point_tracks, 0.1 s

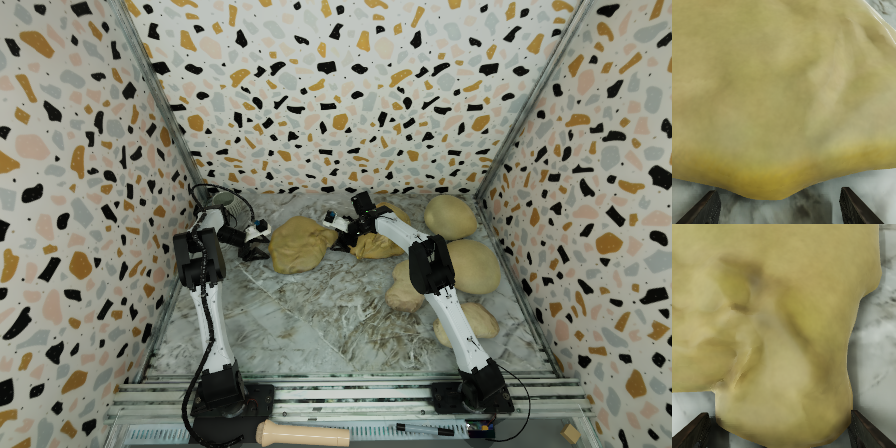R -1 55 1076, -67 36 65, 21 -75 63, 84. L -251 88 1038, 75 36 56, 16 72 -67, 71. Camera 878, 2 -64 -77
0: (358.9, 227.6, 0.998)
1: (332.5, 250.1, 1.044)
2: (338.5, 228.2, 1.109)
10: (234.3, 237.3, 0.971)
11: (265.9, 258.7, 1.007)
12: (266.1, 238.8, 1.069)

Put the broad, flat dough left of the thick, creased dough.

0: (362.1, 222.5, 0.966)
1: (334.8, 245.6, 1.014)
2: (341.4, 223.5, 1.078)
10: (227.3, 231.1, 0.939)
11: (259.9, 253.2, 0.981)
12: (259.8, 233.1, 1.040)
